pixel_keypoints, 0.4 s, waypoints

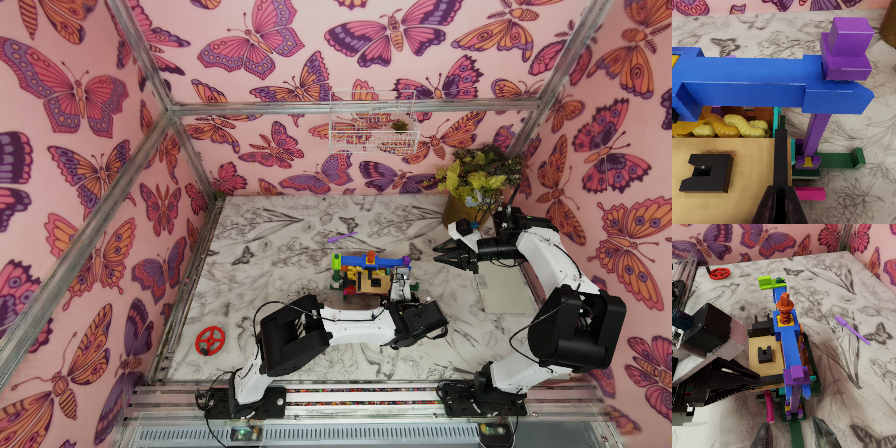R 271 80 769, -89 15 43, 17 -77 62, 23. L 168 189 842, 4 -36 93, 100 5 -2, 9. Camera 885, -2 -63 -78

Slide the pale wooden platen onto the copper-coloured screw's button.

R652537500602557497602533503 L565628507563590506556589507
